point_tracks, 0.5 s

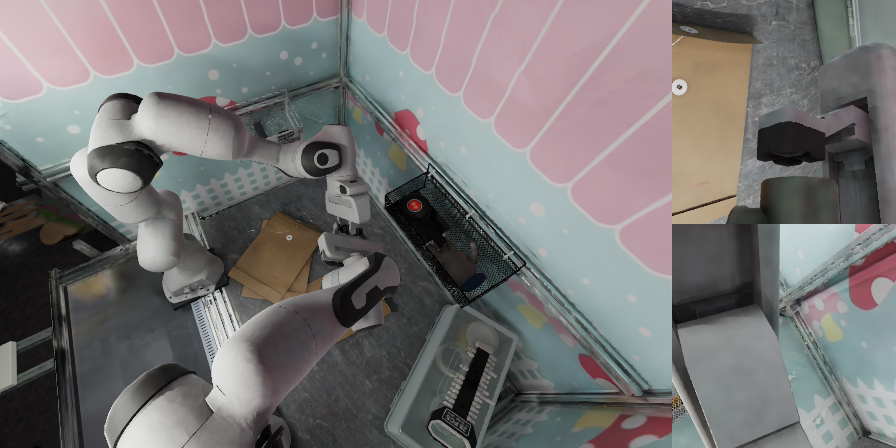R 38 17 853, -14 -81 57, 86 19 47, 67. L 34 14 853, 11 96 27, 45 19 -87, 33. Camera 1087, 0 -51 -86
0: (356.6, 266.8, 0.784)
1: (336.3, 227.2, 0.833)
2: (361.5, 232.5, 0.874)
10: (343.6, 187.8, 0.821)
11: (352.4, 230.8, 0.830)
12: (343.4, 227.0, 0.876)

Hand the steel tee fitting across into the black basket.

0: (357.2, 267.7, 0.782)
1: (337.0, 227.7, 0.830)
2: (362.7, 233.4, 0.871)
10: (343.7, 186.3, 0.825)
11: (349.7, 228.0, 0.847)
12: (346.4, 226.7, 0.864)
